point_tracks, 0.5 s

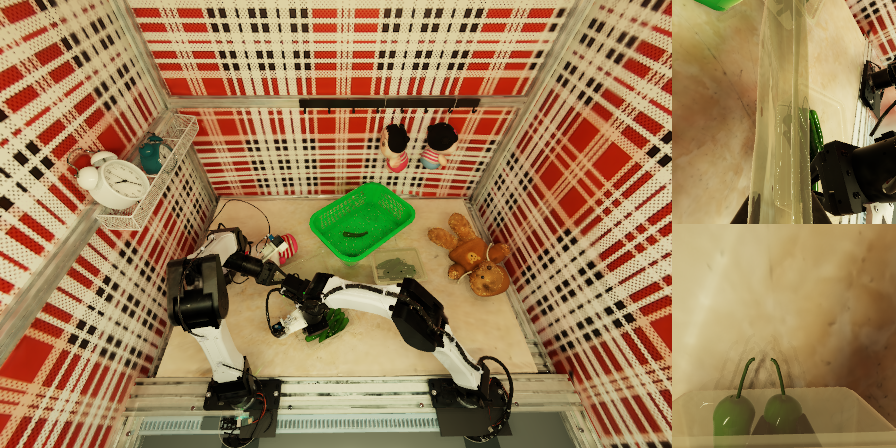R -87 325 847, -20 70 69, -46 -68 57, 16. L -155 171 847, 84 40 36, 37 5 -93, 27. Camera 880, 1 -64 -77
0: (313.6, 309.5, 0.765)
1: (310.6, 333.6, 0.837)
2: (305.9, 323.1, 0.858)
10: (249.2, 265.5, 0.804)
11: (287.7, 280.7, 0.825)
12: (284.8, 277.1, 0.868)

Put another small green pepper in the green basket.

0: (315.3, 300.7, 0.730)
1: (312.6, 326.7, 0.802)
2: (307.8, 316.7, 0.821)
10: (249.2, 265.5, 0.804)
11: (287.7, 280.6, 0.825)
12: (284.8, 277.1, 0.868)
